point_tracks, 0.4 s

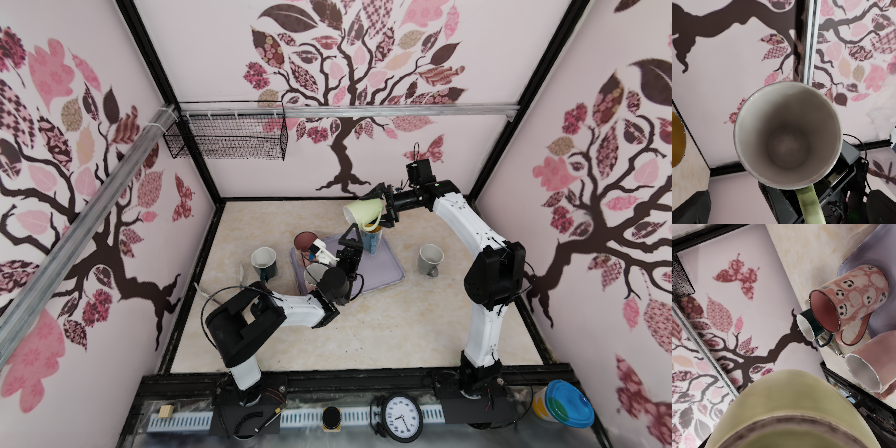R 95 -43 831, -92 21 34, 34 85 40, 78. L 51 33 793, 23 -85 47, 1 -48 -88, 93. Camera 877, 0 -64 -76
0: (406.3, 200.6, 0.791)
1: (362.2, 195.7, 0.812)
2: (371.6, 223.4, 0.851)
10: (344.7, 273.8, 0.736)
11: (354.7, 226.2, 0.743)
12: (352.1, 243.5, 0.842)

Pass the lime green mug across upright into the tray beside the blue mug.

0: (405.4, 201.6, 0.797)
1: (362.6, 199.9, 0.823)
2: (370.5, 222.1, 0.854)
10: (344.7, 273.8, 0.736)
11: (354.7, 226.1, 0.743)
12: (352.1, 243.5, 0.842)
